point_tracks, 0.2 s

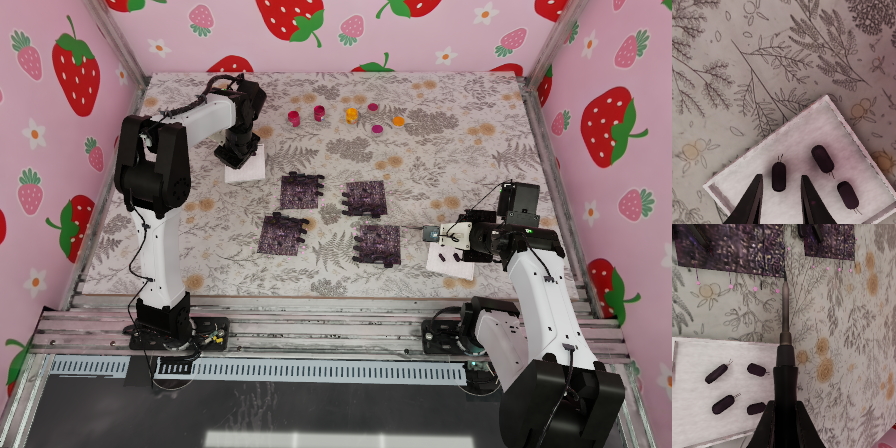R 257 18 834, -25 -8 97, 7 -100 -6, 15. L -257 -162 999, -27 28 92, 50 -77 39, 27. Camera 832, -2 -46 -89
0: (491.2, 238.4, 0.718)
1: (455.0, 240.2, 0.835)
2: (456.4, 224.1, 0.833)
10: (238.0, 138.6, 0.889)
11: (241.5, 154.8, 1.008)
12: (230.6, 167.7, 0.990)

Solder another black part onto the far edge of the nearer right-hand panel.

0: (491.2, 238.2, 0.718)
1: (455.3, 236.6, 0.834)
2: (456.1, 227.4, 0.833)
10: (238.7, 140.7, 0.894)
11: (242.0, 157.0, 1.013)
12: (231.0, 169.8, 0.995)
